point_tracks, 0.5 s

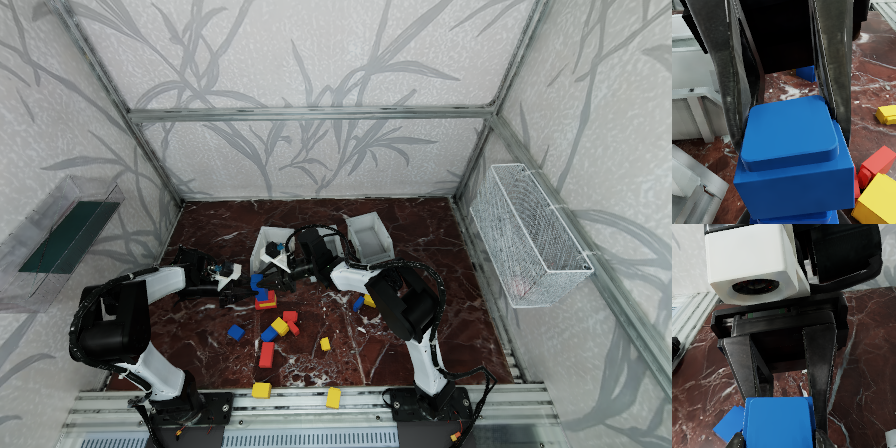R -206 156 814, -96 28 8, -13 -65 75, 31. L -237 184 843, 95 8 29, 13 77 -63, 31. Camera 886, -1 -63 -78
0: (302.9, 268.2, 0.805)
1: (261.6, 287.0, 0.795)
2: (262.8, 272.6, 0.833)
10: (209.3, 287.0, 0.809)
11: (253.6, 295.8, 0.827)
12: (254.5, 279.9, 0.859)

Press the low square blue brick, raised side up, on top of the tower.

0: (303.8, 272.3, 0.817)
1: (264.1, 287.5, 0.820)
2: (264.6, 282.1, 0.836)
10: (209.3, 287.0, 0.809)
11: (253.9, 290.8, 0.837)
12: (254.2, 284.6, 0.850)
